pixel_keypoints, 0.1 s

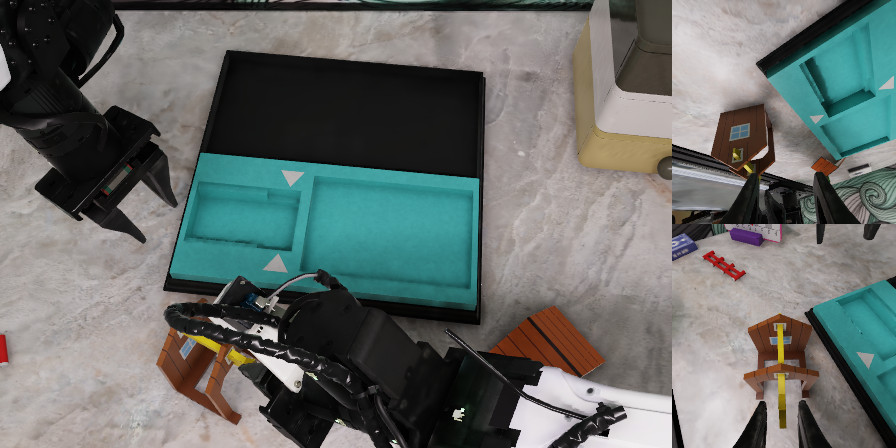R -68 121 631, -67 -3 74, 50 -75 43, 21. L -174 -9 666, 35 55 76, 60 -75 27, 37. Camera 731, -1 -50 -87

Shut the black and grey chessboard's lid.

R526746476419741482447677486 L274294555352391556309435568
